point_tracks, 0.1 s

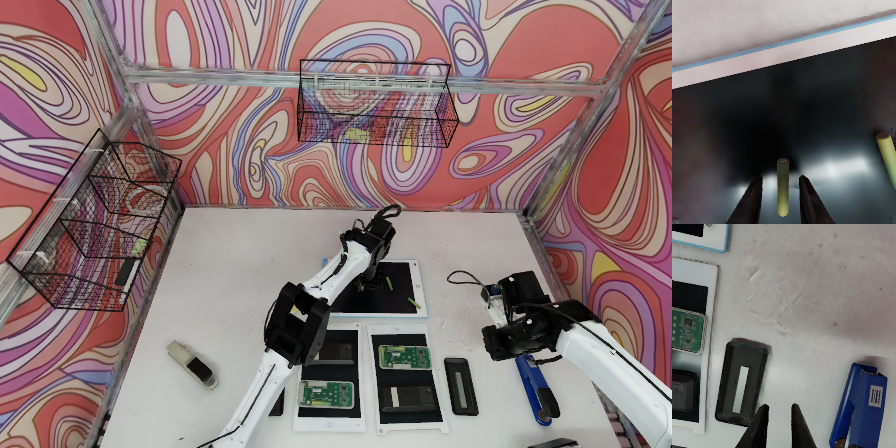R 345 270 814, -7 47 88, 98 -13 15, 17. L 75 162 1026, 3 47 88, 98 18 -12, 24. Camera 894, 3 -66 -75
0: (521.0, 335.5, 0.709)
1: (485.4, 348.3, 0.811)
2: (501.1, 345.2, 0.817)
10: (364.8, 266.5, 0.921)
11: (370.8, 284.1, 1.024)
12: (355.1, 280.9, 1.029)

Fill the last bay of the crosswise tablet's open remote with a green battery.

0: (521.1, 335.5, 0.709)
1: (485.6, 348.2, 0.811)
2: (500.9, 345.2, 0.817)
10: (364.8, 266.5, 0.921)
11: (370.3, 283.9, 1.024)
12: (355.7, 281.0, 1.029)
